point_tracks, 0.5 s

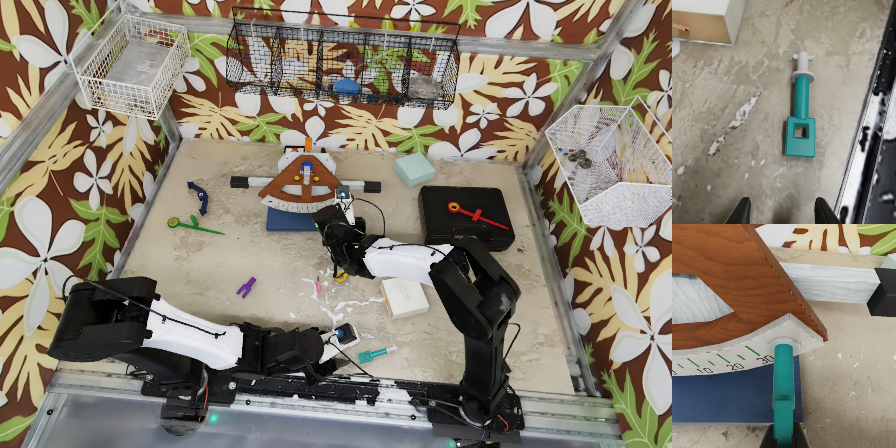R 18 -13 953, 0 -41 91, 100 -2 -1, 9. L 11 286 818, 71 19 68, 32 77 -55, 37. Camera 876, 3 -57 -82
0: (344.0, 240.1, 0.844)
1: (337.5, 219.0, 0.953)
2: (348.8, 218.7, 0.953)
10: (298.4, 357.4, 0.737)
11: (345.5, 367.3, 0.802)
12: (336.8, 342.2, 0.834)

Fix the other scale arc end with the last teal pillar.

0: (346.4, 237.4, 0.843)
1: (340.3, 216.2, 0.952)
2: (348.2, 216.2, 0.952)
10: (304.1, 360.5, 0.732)
11: (351.0, 371.4, 0.796)
12: (343.2, 345.3, 0.827)
